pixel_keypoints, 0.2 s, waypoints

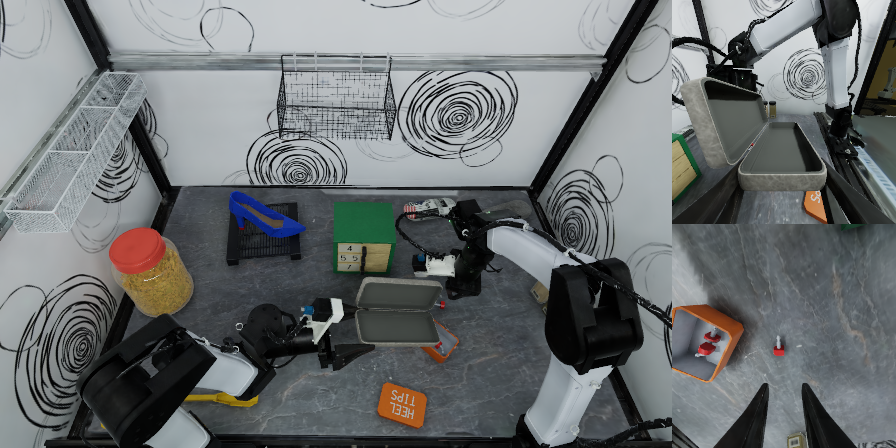R 275 154 899, -8 62 78, 21 -75 62, 35. L 52 196 712, 99 -12 6, 13 75 -65, 69. Camera 861, 1 -64 -76

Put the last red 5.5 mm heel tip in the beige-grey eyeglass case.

R632560505614616506614590501 L461670496527671515522635477
